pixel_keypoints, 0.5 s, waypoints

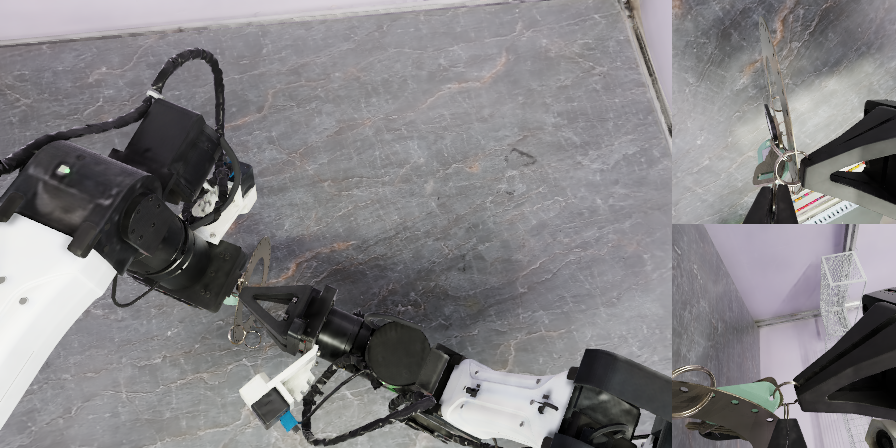R -95 83 591, -91 -39 13, 9 -49 -87, 2. L -127 68 573, 19 38 91, 90 31 -32, 2. Camera 741, 0 -33 -94

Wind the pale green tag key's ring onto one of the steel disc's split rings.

R518674477419610479418602485 L331536501391595501379587499
